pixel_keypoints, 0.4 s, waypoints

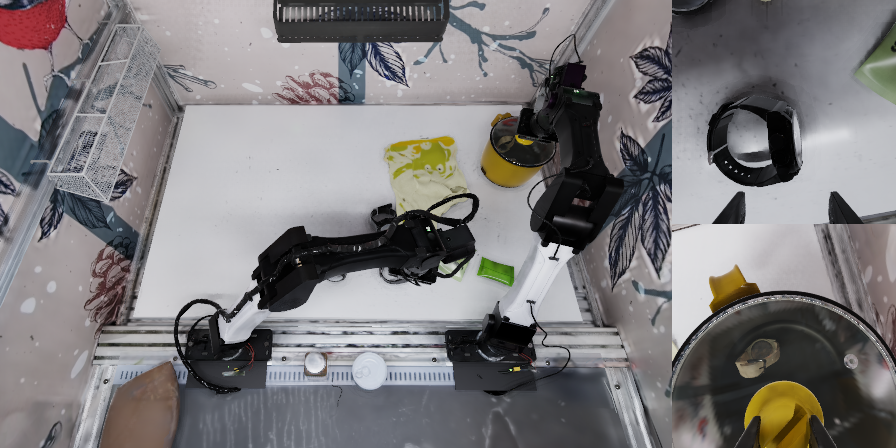R 500 -236 987, 14 0 99, 96 24 -13, 28. L 172 108 894, 6 27 96, 97 21 -11, 47. Camera 931, -1 -46 -89

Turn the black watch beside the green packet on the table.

R710347500683362500698367501 L582556501589569504557561501
